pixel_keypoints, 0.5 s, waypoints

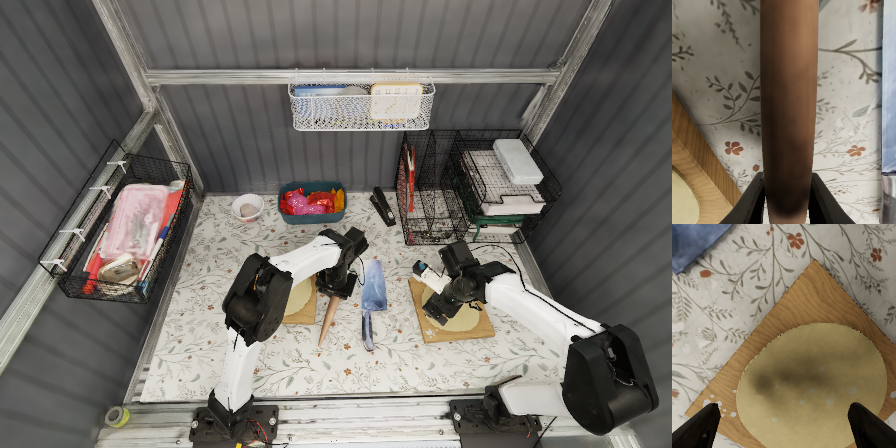R 282 210 864, -9 41 91, 68 -64 35, 88. L 1 208 924, -1 65 76, 95 24 -20, 27. Camera 882, -1 -63 -77

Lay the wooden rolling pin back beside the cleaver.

R622600499591636500614594499 L508579504513611508501610499
